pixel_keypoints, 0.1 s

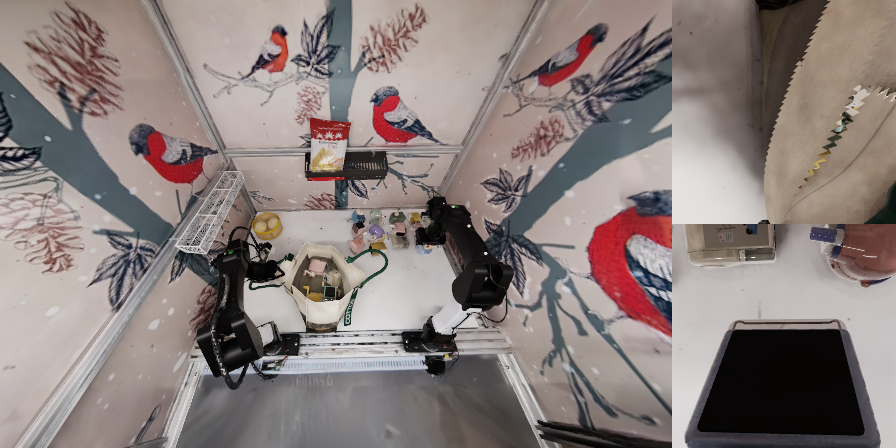R 391 86 830, 6 51 86, 100 -2 -6, 57. L -225 203 761, 53 32 79, 84 -32 -43, 10. Camera 884, 0 -65 -76

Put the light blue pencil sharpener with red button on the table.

R603510532588529525596529529 L419569500447574504443576497
